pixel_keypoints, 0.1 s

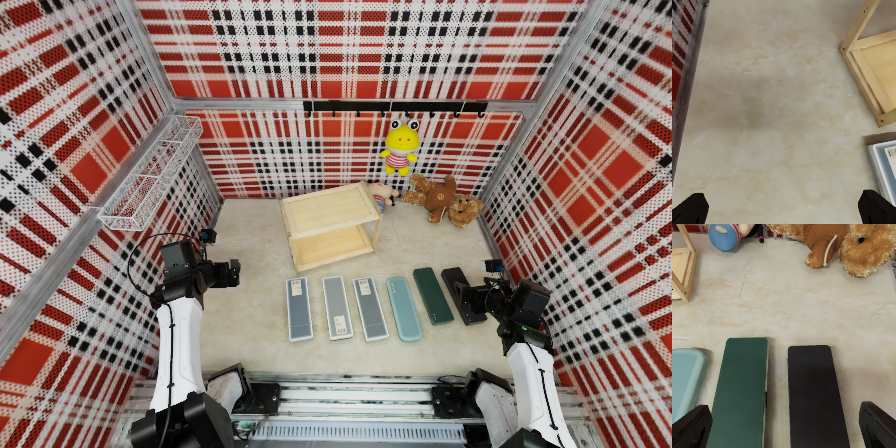R 396 174 795, -13 -32 94, 99 -11 10, 86. L -322 122 772, 1 -7 100, 100 0 -1, 86. Camera 882, 0 -64 -77

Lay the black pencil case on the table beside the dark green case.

done
